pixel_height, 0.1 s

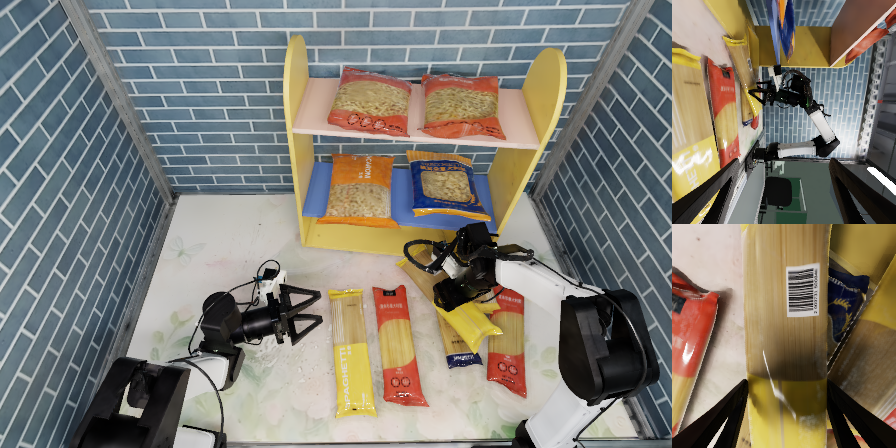R 275 832 467, -15 96 23, 89 3 46, 72. L -46 702 366, 96 1 28, 0 -100 3, 92. Camera 882, 0 77 64, 100 1 0

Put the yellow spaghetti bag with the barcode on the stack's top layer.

R452300039498501496483 L315309180500500500501
